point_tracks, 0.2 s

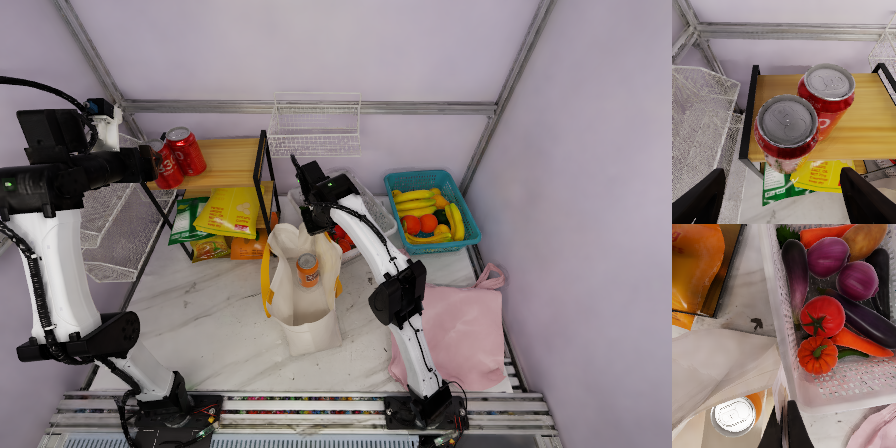R -44 6 860, -13 29 95, 93 -31 22, 3. L -419 -137 639, -4 -35 94, 100 -2 3, 79. Camera 883, 1 -63 -78
0: (324.3, 212.1, 0.746)
1: (316.8, 227.3, 0.858)
2: (324.3, 224.8, 0.863)
10: (97.6, 169.0, 0.527)
11: (161.3, 158.8, 0.641)
12: (113.7, 159.3, 0.637)

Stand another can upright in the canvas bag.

0: (323.9, 212.0, 0.746)
1: (316.5, 227.0, 0.857)
2: (323.1, 224.8, 0.862)
10: (95.5, 166.8, 0.522)
11: (160.0, 154.4, 0.634)
12: (111.7, 154.7, 0.631)
